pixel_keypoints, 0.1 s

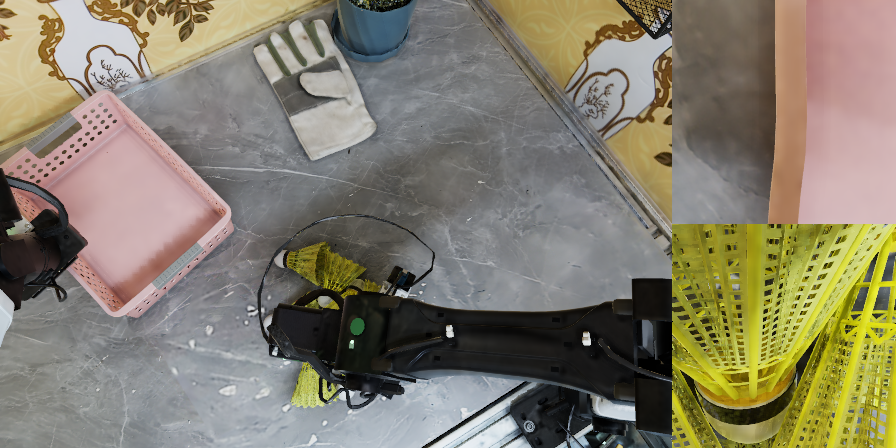R 36 181 691, 2 33 94, 89 43 -17, 62. L -387 35 711, -21 -4 98, 70 -71 12, 4. Camera 745, 0 -33 -95

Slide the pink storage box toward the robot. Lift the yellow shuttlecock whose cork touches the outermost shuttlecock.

R530683469501678473552718474 L182565466229540472216553474
